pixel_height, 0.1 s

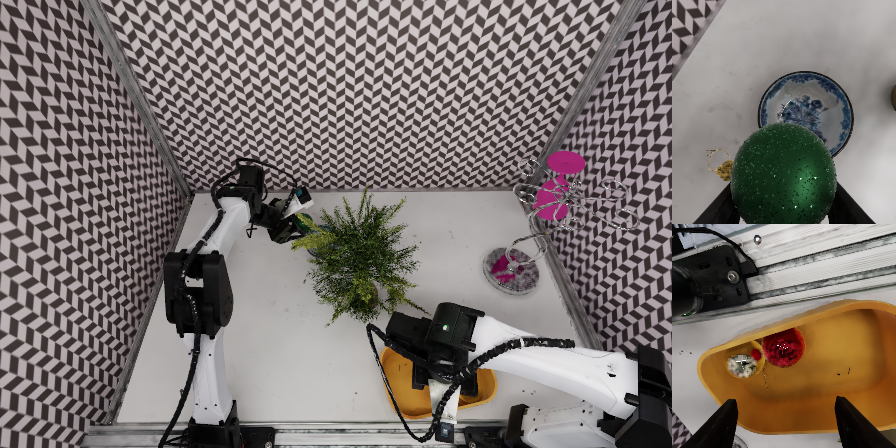R 196 754 188, 17 98 -4, -97 17 17, 69. L -123 752 588, 58 76 29, 41 4 -91, 55. Camera 881, -2 78 62, 100 2 0

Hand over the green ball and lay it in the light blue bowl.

R443383128500501500499 L299231124494501499493
